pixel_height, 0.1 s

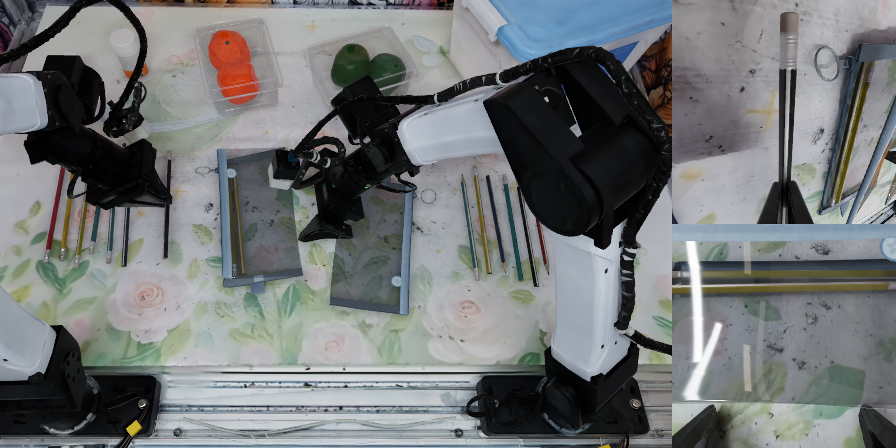R -38 690 406, -69 72 -10, -14 0 99, 90. L -244 661 406, 47 88 5, 87 -47 12, 6. Camera 704, 2 88 48, 100 -2 0

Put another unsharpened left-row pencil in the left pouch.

R303210014500500500499 L185195061515500456494
